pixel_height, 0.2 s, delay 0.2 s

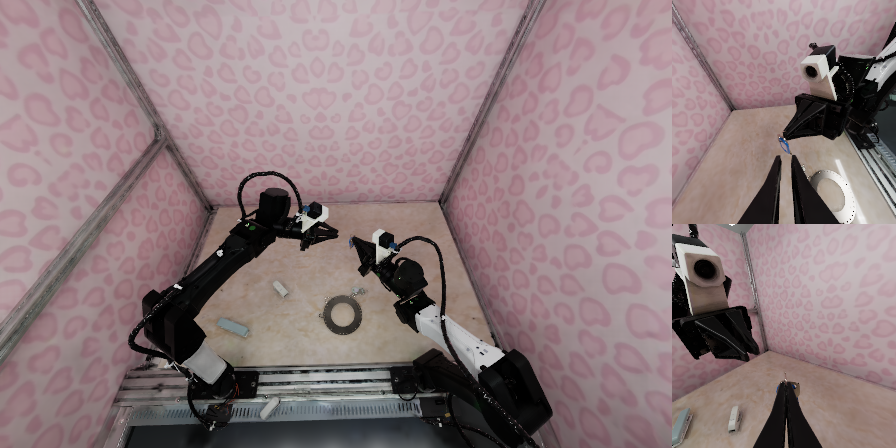R 52 589 415, -66 -15 73, 72 13 68, 1. L -15 557 421, 96 28 4, 1 11 -99, 12. Camera 888, -1 77 63, 100 1 0

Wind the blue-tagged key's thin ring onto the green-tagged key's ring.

R354244300504452494499 L333235322485520498499
